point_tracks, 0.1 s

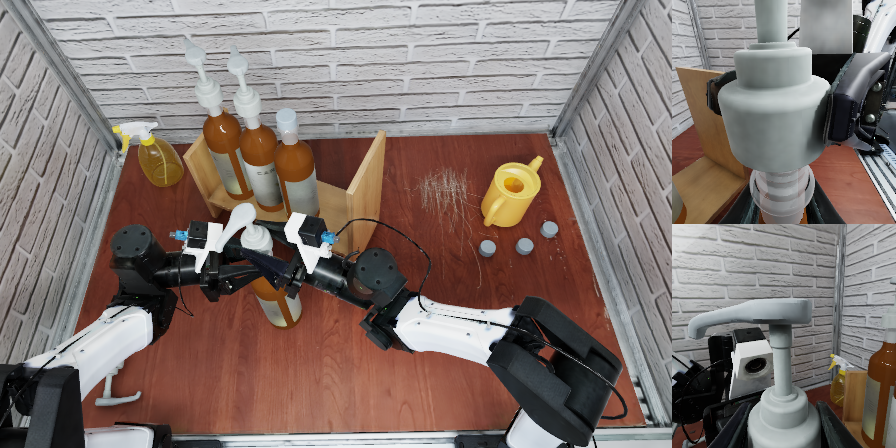R -118 24 667, -91 -41 -2, 35 -79 50, 44. L -120 59 720, 100 -10 2, 9 85 -52, 29. Camera 892, -3 -52 -86
0: (330.4, 272.9, 0.669)
1: (247.8, 257.9, 0.651)
2: (266.3, 223.4, 0.683)
10: (187.1, 267.6, 0.717)
11: (261.6, 274.1, 0.707)
12: (261.4, 247.0, 0.733)

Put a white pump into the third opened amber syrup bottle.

0: (331.4, 276.0, 0.676)
1: (256.3, 248.2, 0.666)
2: (262.1, 237.3, 0.676)
10: (187.0, 267.6, 0.717)
11: (261.5, 265.8, 0.715)
12: (261.4, 254.8, 0.725)
